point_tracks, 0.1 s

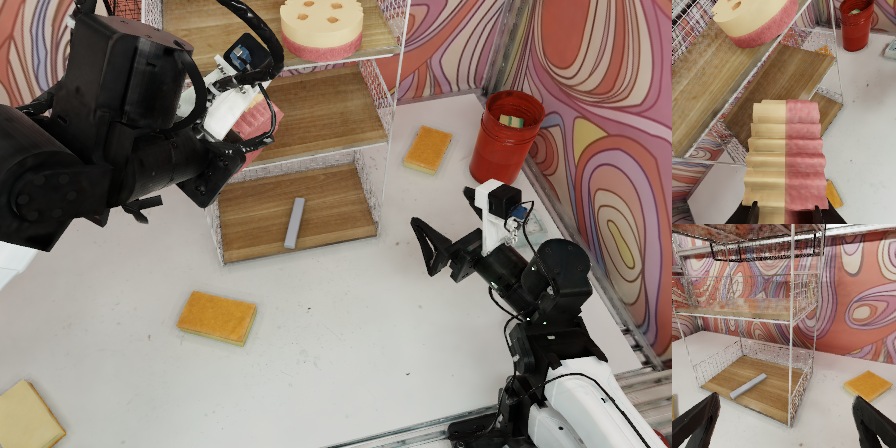R 154 -20 712, -58 -67 46, 82 -44 38, 95. L -115 -94 531, 27 -28 92, 73 69 0, 28. Camera 789, -1 -59 -81
0: (506.7, 270.9, 0.657)
1: (413.9, 228.0, 0.690)
2: (473.6, 193.4, 0.734)
10: (160.4, 152.8, 0.420)
11: (243.8, 151.0, 0.531)
12: (211.0, 119.9, 0.531)

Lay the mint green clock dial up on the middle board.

0: (519.2, 276.0, 0.678)
1: (428.9, 236.1, 0.723)
2: (487.2, 205.7, 0.767)
10: (165.3, 141.2, 0.412)
11: (228.3, 125.7, 0.524)
12: (214.7, 111.2, 0.521)
